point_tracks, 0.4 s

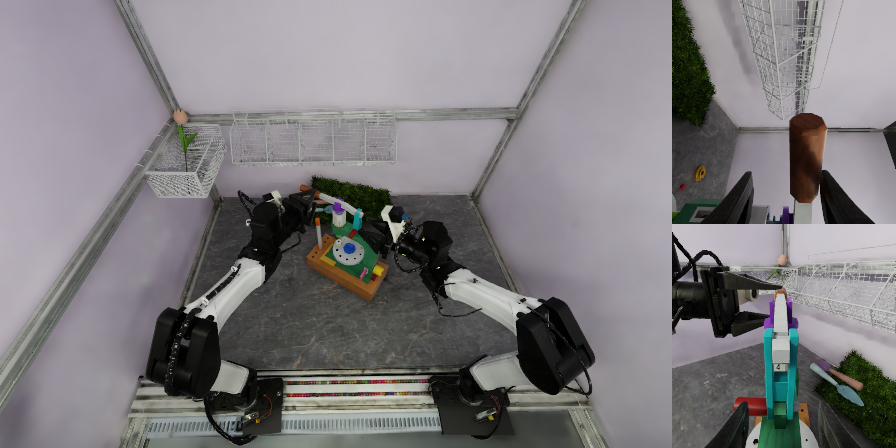R 85 9 764, -85 -41 34, 53 -66 53, 46. L -67 -71 784, 54 -63 55, 3 -64 -76, 45. Camera 888, 0 -63 -78
0: (407.0, 246.0, 0.723)
1: (360.9, 235.3, 0.746)
2: (372.2, 219.5, 0.782)
10: (285.4, 225.8, 0.718)
11: (312.1, 190.7, 0.759)
12: (312.9, 207.0, 0.809)

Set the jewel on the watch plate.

0: (428.9, 253.2, 0.701)
1: (380.3, 246.1, 0.732)
2: (389.2, 230.4, 0.767)
10: (273.2, 236.4, 0.685)
11: (302.3, 198.7, 0.722)
12: (303.9, 215.1, 0.774)
